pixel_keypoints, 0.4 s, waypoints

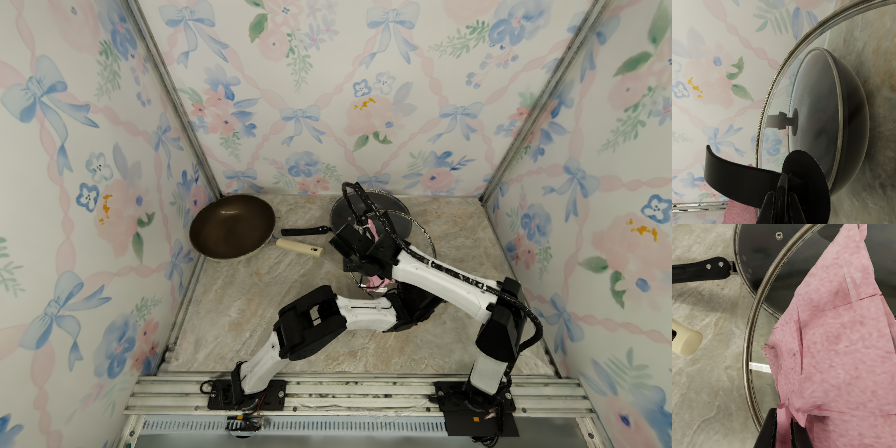R 66 96 812, -4 4 100, 100 0 4, 8. L 200 101 834, -4 -68 73, 9 72 69, 6. Camera 882, 1 -63 -77

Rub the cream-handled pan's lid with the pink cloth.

R529568495521561496527561495 L576601500566553496567547504
